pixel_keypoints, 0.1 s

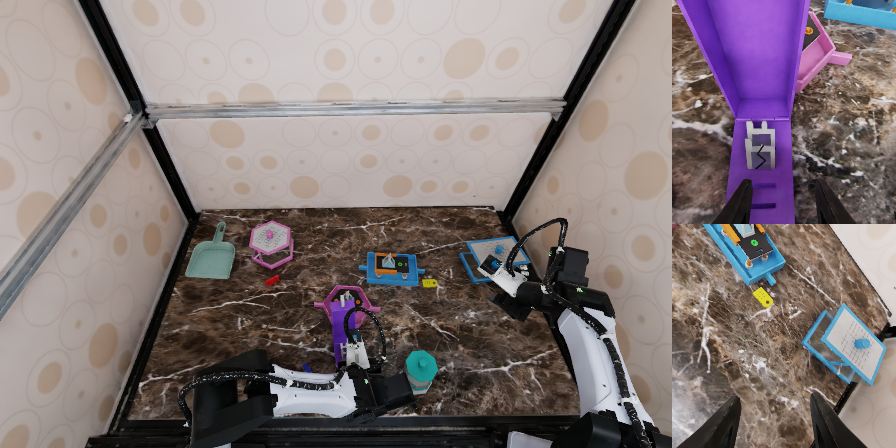R 388 158 812, -22 7 97, 64 -75 19, 51. L 50 342 841, -2 -8 100, 99 -11 1, 43. Camera 907, -1 -67 -74

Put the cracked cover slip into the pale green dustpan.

R700608500652617499670579501 L519746517523700515501703511
